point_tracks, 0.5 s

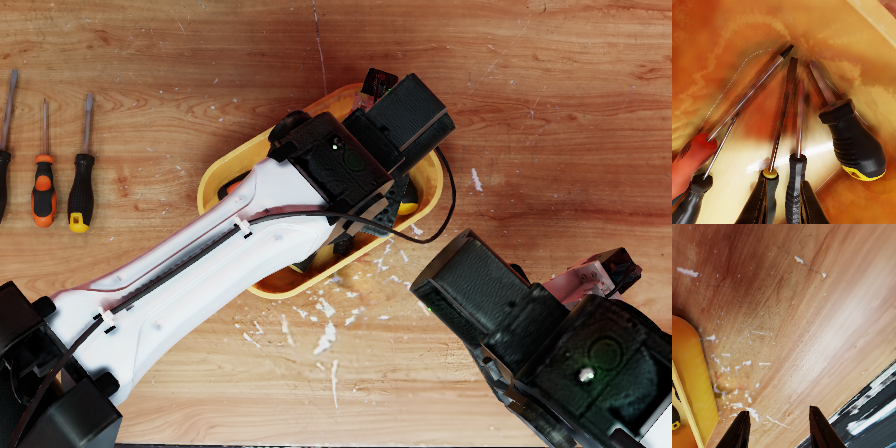R 142 92 631, 0 0 100, 51 86 0, 40. L 14 -35 724, 5 -2 100, 95 32 -4, 22. Camera 757, 0 -17 -99
0: (526.2, 346.3, 0.511)
1: (473.2, 295.3, 0.631)
2: (506.6, 350.9, 0.631)
10: (344.9, 186.7, 0.604)
11: (367.9, 197.1, 0.723)
12: (330.4, 184.6, 0.724)

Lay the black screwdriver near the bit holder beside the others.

0: (526.3, 346.3, 0.511)
1: (473.3, 295.3, 0.631)
2: (506.8, 351.1, 0.630)
10: (361.8, 176.9, 0.605)
11: (379.1, 188.9, 0.724)
12: (347.5, 178.3, 0.725)
